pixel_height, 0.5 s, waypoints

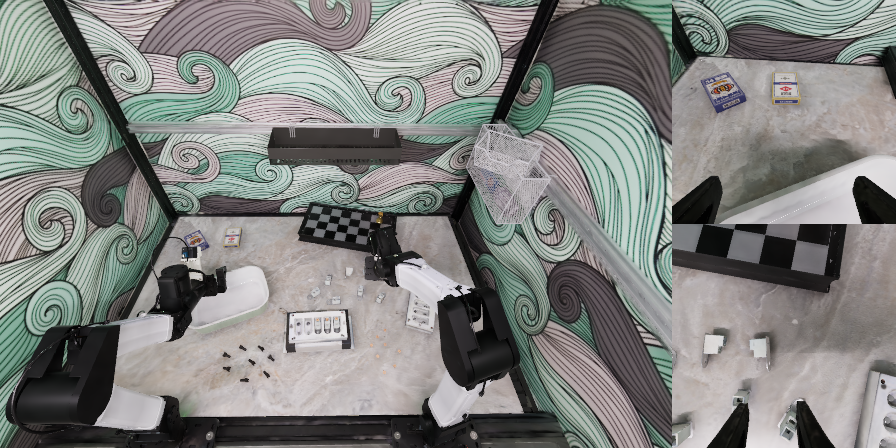R 136 749 531, -3 83 56, 100 4 -2, 33. L -374 740 515, -1 43 90, 100 -5 4, 91. Camera 854, 1 72 69, 100 -1 0

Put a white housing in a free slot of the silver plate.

R368278079455510500493
